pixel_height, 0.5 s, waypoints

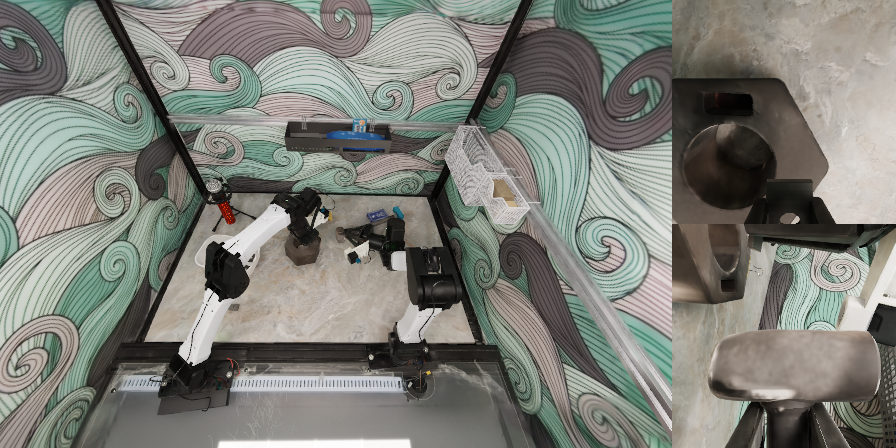R 65 722 544, -87 18 46, -14 -98 13, 20. L -80 755 534, 17 97 18, 70 1 -71, 22. Camera 882, 2 77 63, 100 -3 0

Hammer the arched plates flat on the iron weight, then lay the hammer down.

R348233161500500500480 L309243112499498500489
